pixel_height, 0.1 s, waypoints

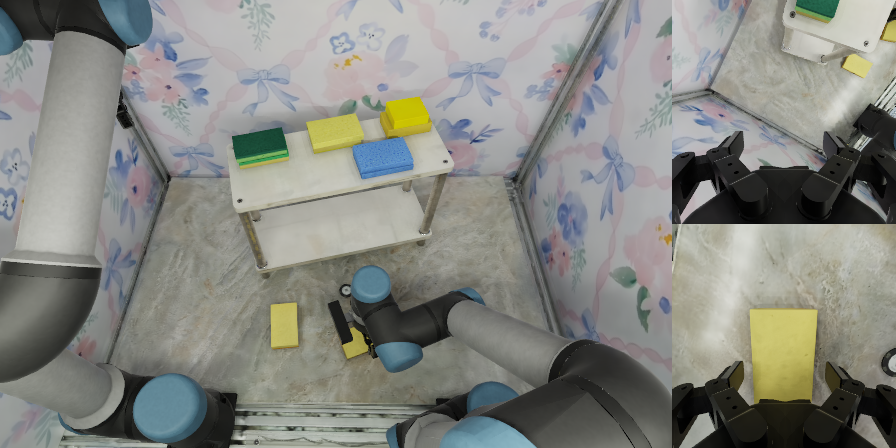R 52 996 354, 0 100 0, -34 0 94, 85. L -417 507 620, 0 100 0, 50 0 -87, 85. Camera 1034, -2 82 57, 100 2 0

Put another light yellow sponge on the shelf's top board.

R364337027500500500500 L122110528500500501499
